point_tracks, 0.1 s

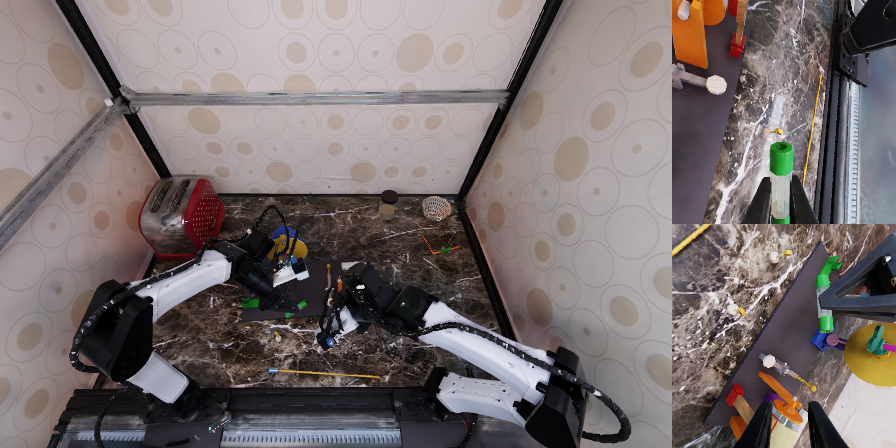R 4 205 742, -52 21 83, -55 -82 -14, 25. L -111 218 786, 68 63 37, 18 34 -92, 14. Camera 885, 0 -64 -77
0: (367.2, 307.9, 0.643)
1: (342.7, 314.1, 0.745)
2: (332.7, 299.9, 0.739)
10: (257.8, 281.6, 0.742)
11: (293.8, 311.1, 0.771)
12: (293.1, 303.4, 0.802)

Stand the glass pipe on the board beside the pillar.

0: (392.7, 305.3, 0.650)
1: (357.2, 314.1, 0.739)
2: (351.8, 296.6, 0.739)
10: (239.8, 278.1, 0.737)
11: (265.7, 307.3, 0.802)
12: (265.8, 301.4, 0.817)
